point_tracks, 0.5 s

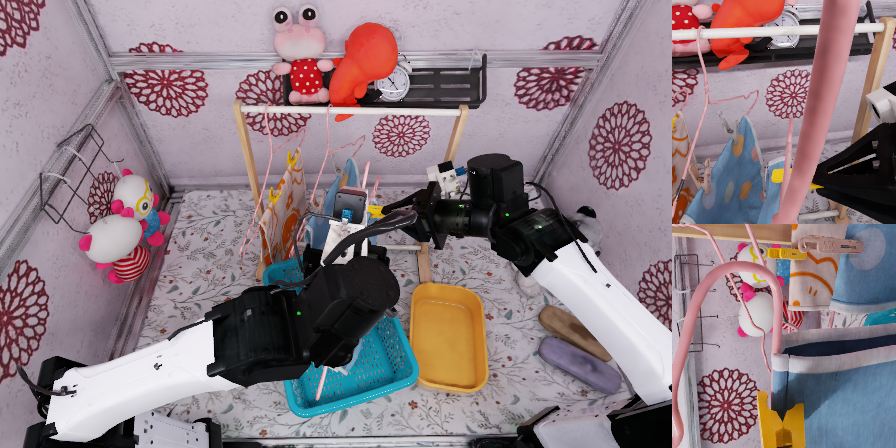R 95 -17 680, -82 -6 57, 41 63 66, 13. L 28 8 541, 20 -63 75, 98 16 -13, 4. Camera 886, -1 -64 -77
0: (460.3, 217.8, 0.611)
1: (387.9, 207.8, 0.669)
2: (394.1, 220.2, 0.691)
10: (338.7, 297.1, 0.451)
11: (364.8, 231.1, 0.539)
12: (347.3, 228.3, 0.542)

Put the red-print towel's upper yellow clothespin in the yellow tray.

0: (459.5, 218.2, 0.613)
1: (388.9, 211.2, 0.676)
2: (392.6, 218.7, 0.689)
10: (338.9, 297.2, 0.451)
11: (363.4, 231.0, 0.540)
12: (349.1, 228.7, 0.542)
